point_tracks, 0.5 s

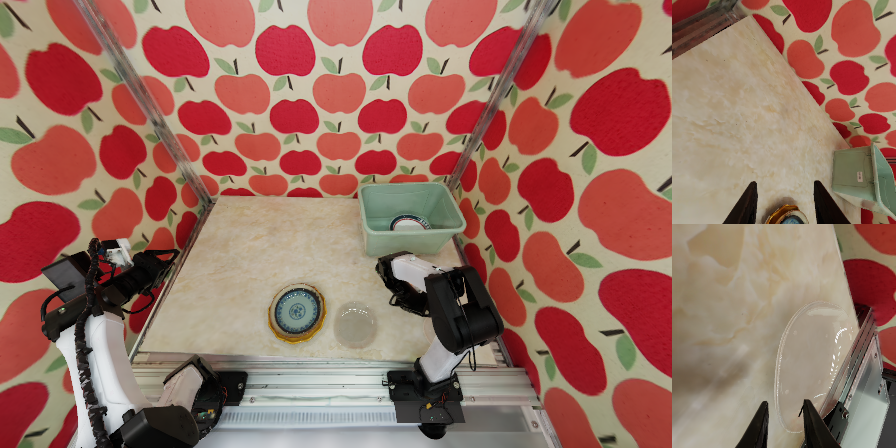R 287 285 731, 64 64 42, 56 -3 -82, 26. L -440 91 607, 14 -35 93, 60 -72 -36, 40. Camera 793, 0 -63 -77
0: (405.8, 293.2, 0.681)
1: (418.8, 310.5, 0.750)
2: (431.5, 314.7, 0.712)
10: (127.2, 284.7, 0.496)
11: (175.6, 250.2, 0.596)
12: (168.0, 265.2, 0.618)

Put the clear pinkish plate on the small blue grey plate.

0: (410.2, 300.1, 0.690)
1: (422.2, 315.8, 0.761)
2: (435.0, 320.4, 0.723)
10: (127.3, 284.7, 0.496)
11: (175.6, 250.3, 0.596)
12: (168.1, 265.2, 0.618)
